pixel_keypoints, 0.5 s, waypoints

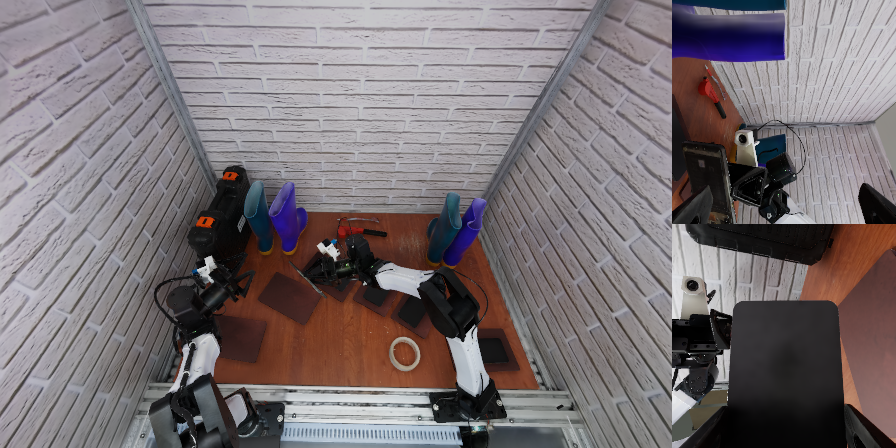R -81 172 878, -96 26 9, 20 46 87, 73. L -255 119 772, 57 -64 52, 1 -63 -78, 93. Camera 936, 1 -64 -77

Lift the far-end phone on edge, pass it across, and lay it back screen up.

R499569474460586517473581508 L376612506404546505416581508
